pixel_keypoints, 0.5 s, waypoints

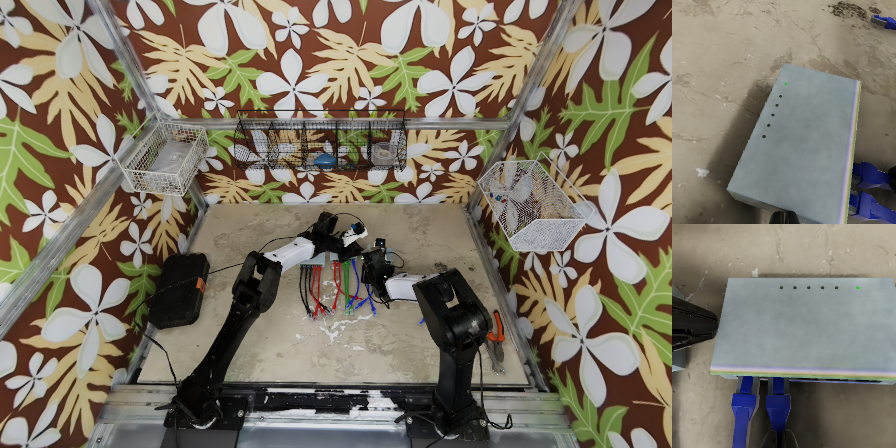R 137 157 989, 4 -6 100, 100 8 -4, 6. L 96 102 1033, 88 26 41, 15 66 -74, 0. Camera 886, -2 -65 -76

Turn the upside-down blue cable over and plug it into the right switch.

R545582461539562464544563465 L496529502526542503524536503
